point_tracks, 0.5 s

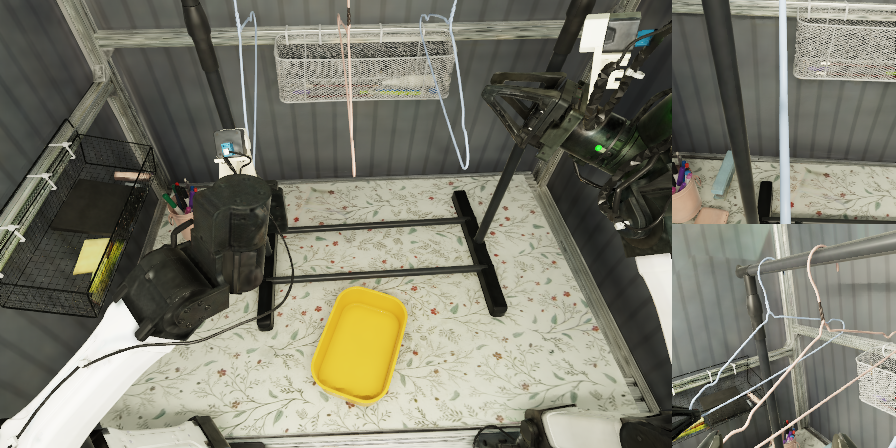R 194 -162 470, -83 -52 19, 50 -55 67, 45. L -123 -66 576, -8 -64 77, 100 -8 3, 4. Camera 871, -3 -64 -77
0: (595.2, 136.1, 0.448)
1: (492.6, 96.9, 0.448)
2: (504.6, 79.5, 0.492)
10: (243.3, 232.5, 0.484)
11: (260.1, 178.0, 0.576)
12: (243.8, 179.3, 0.575)

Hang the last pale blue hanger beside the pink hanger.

0: (595.2, 136.0, 0.447)
1: (492.5, 97.0, 0.448)
2: (504.7, 79.2, 0.492)
10: (245.6, 238.3, 0.494)
11: (263.5, 182.4, 0.584)
12: (250.1, 183.4, 0.584)
